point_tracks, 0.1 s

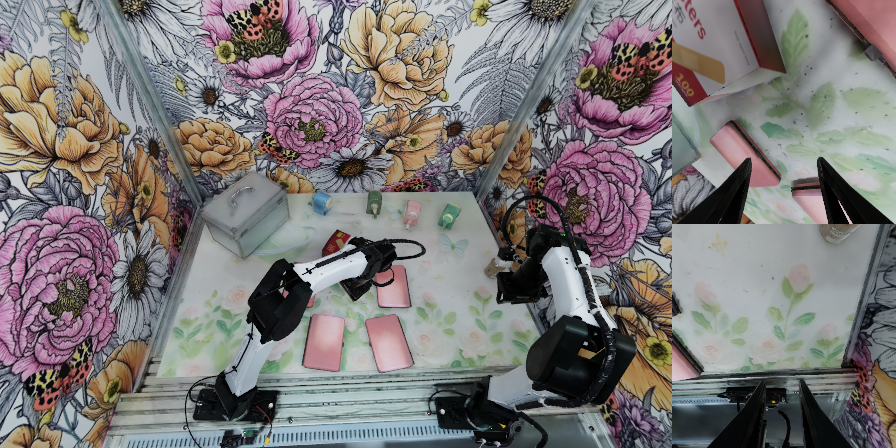R 455 203 798, -2 65 76, 100 3 0, 33. L 28 184 921, -24 38 89, 60 78 -17, 65. Camera 885, 2 -64 -76
0: (529.6, 276.8, 0.707)
1: (496.7, 299.6, 0.798)
2: (516.4, 300.2, 0.798)
10: (357.0, 274.8, 0.814)
11: (353.7, 295.2, 0.914)
12: (336.9, 272.7, 0.928)

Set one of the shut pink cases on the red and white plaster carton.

0: (529.4, 276.8, 0.707)
1: (496.8, 299.6, 0.798)
2: (516.2, 300.1, 0.798)
10: (369.0, 273.4, 0.804)
11: (376.8, 301.8, 0.885)
12: (363.8, 270.9, 0.934)
